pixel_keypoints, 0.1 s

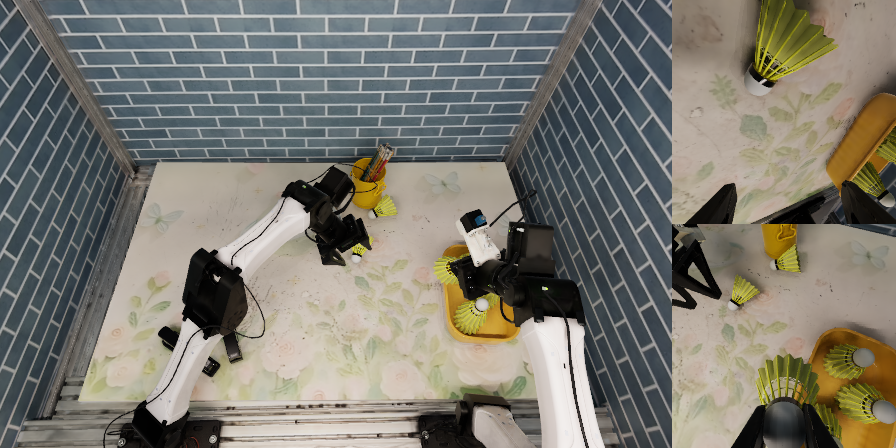R 247 82 783, -26 -9 96, 93 -29 23, 25. L 44 69 947, 51 53 68, 83 -51 -22, 70. Camera 926, 1 -57 -82

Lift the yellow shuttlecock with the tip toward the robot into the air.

R678567507634562513651558507 L494500521531522528502538536
